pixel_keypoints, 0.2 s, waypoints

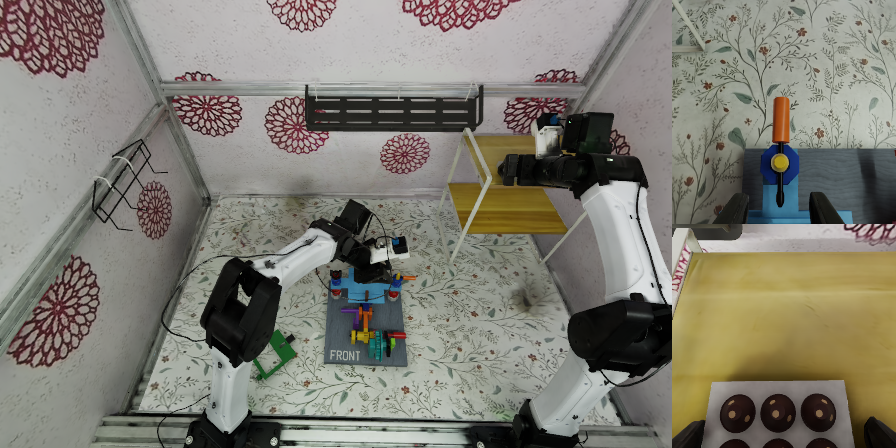R 436 -127 734, 2 -19 98, 100 1 -1, 92. L 130 126 797, 72 47 51, -5 77 -64, 33. Camera 833, -1 -65 -76

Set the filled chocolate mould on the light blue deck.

R720421497659419496710420499 L518544499551585502550562496
